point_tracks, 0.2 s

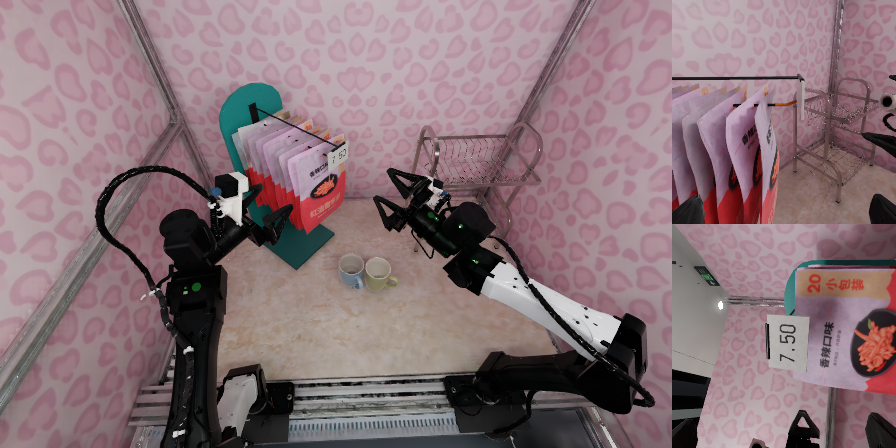R 110 -81 623, -69 -67 26, -18 50 85, 93. L -133 -52 585, 64 -63 44, 76 49 -43, 93. Camera 870, 0 -66 -75
0: (427.4, 224.0, 0.592)
1: (394.6, 170.8, 0.575)
2: (377.8, 202.2, 0.671)
10: (225.6, 236.2, 0.532)
11: (291.1, 211.7, 0.561)
12: (255.2, 187.5, 0.609)

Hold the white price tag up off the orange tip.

0: (426.7, 223.9, 0.594)
1: (394.0, 170.8, 0.577)
2: (377.4, 202.3, 0.673)
10: (226.7, 238.3, 0.543)
11: (291.1, 214.4, 0.574)
12: (256.2, 193.5, 0.628)
